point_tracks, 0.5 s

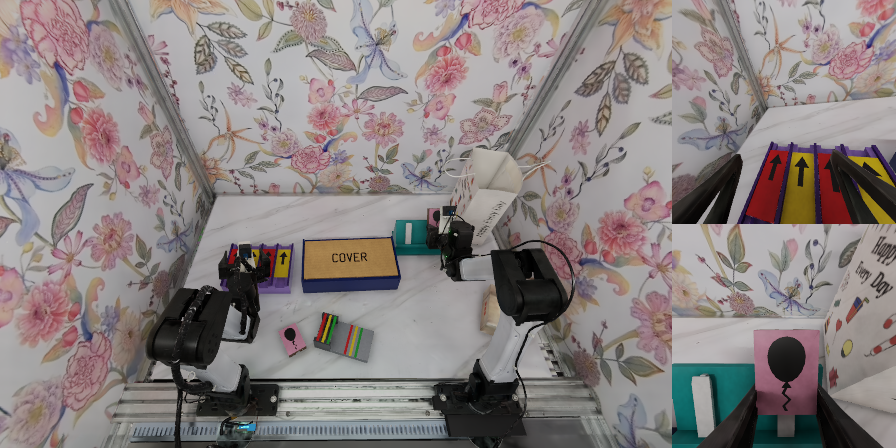R 345 11 1004, -1 -47 88, 100 -2 -1, 54. L -276 89 881, -28 -70 66, 94 -6 33, 94. Camera 881, 0 -64 -77
0: (448.9, 246.0, 0.899)
1: (426.0, 227.3, 1.005)
2: (447.6, 226.8, 1.004)
10: (246.8, 287.3, 0.801)
11: (263.3, 252.0, 0.899)
12: (223.5, 255.6, 0.862)

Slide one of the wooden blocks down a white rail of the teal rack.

0: (448.5, 260.2, 0.907)
1: (427.7, 240.8, 1.014)
2: (445.0, 240.4, 1.014)
10: (246.8, 287.3, 0.801)
11: (263.3, 251.9, 0.899)
12: (223.5, 255.6, 0.862)
